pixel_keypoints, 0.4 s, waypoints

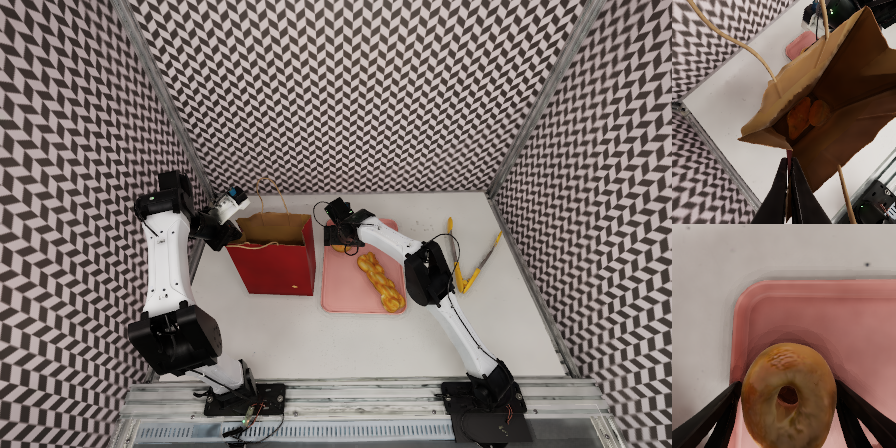R 21 56 1056, -12 22 97, 99 4 12, 93. L -257 27 766, 38 19 90, 73 54 -42, 2. Camera 879, -1 -63 -78

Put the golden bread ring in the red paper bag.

R512512486494521489518522486 L365504500403519502400515498
